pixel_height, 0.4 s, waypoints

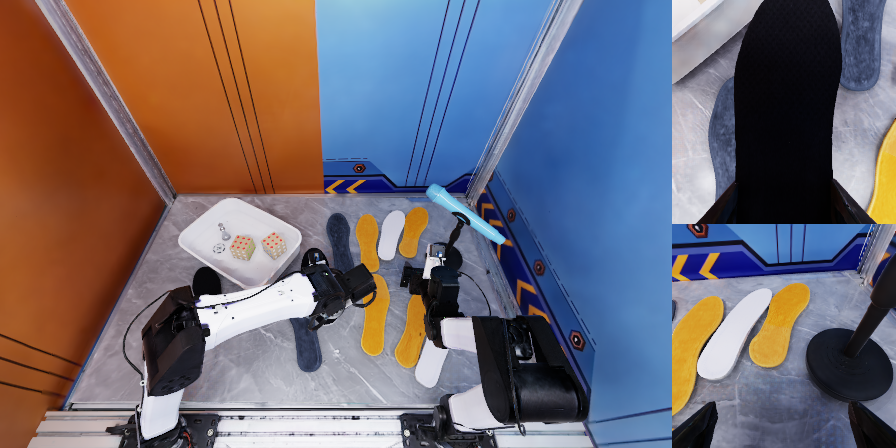R 249 708 442, 8 41 91, 100 1 -9, 92. L -40 693 343, -15 86 50, 96 1 27, 64. Camera 788, 0 76 65, 100 1 0

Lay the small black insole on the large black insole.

R424267081 L287295145500500499460
